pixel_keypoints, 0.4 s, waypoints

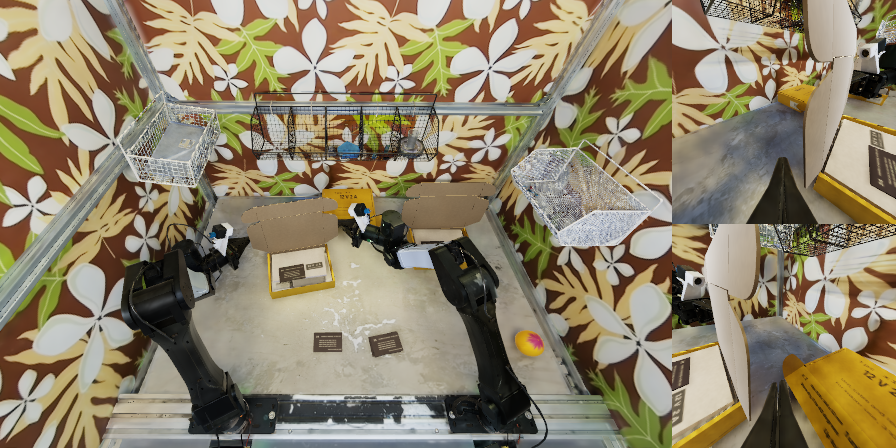R 13 0 894, -90 -29 34, 44 -71 55, 0. L -284 51 859, 66 -51 56, 75 51 -42, 0. Camera 802, 0 -63 -77

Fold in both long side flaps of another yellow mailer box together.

R534529475500516478502509479 L385566473419533477416528477
